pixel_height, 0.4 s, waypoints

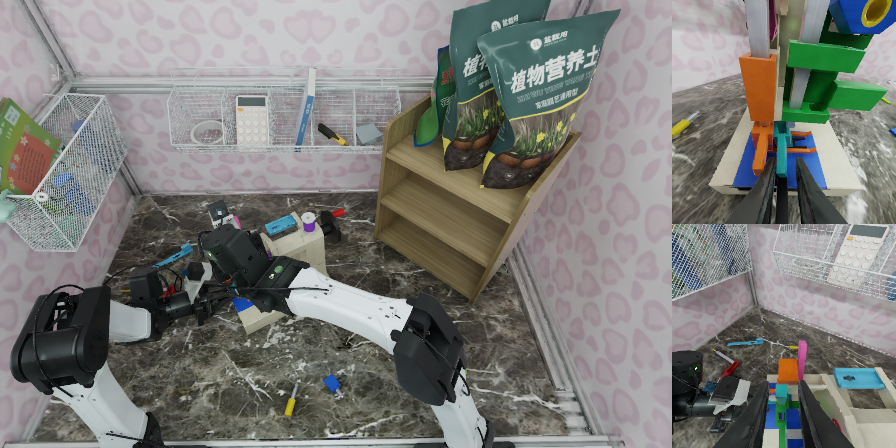R -224 625 481, -45 42 79, 87 -2 50, 31. L -262 807 468, 86 24 46, 49 -10 -87, 19. Camera 879, -1 77 64, 100 1 0

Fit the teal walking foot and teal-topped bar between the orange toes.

R230240255499500500469 L230291072500500500499
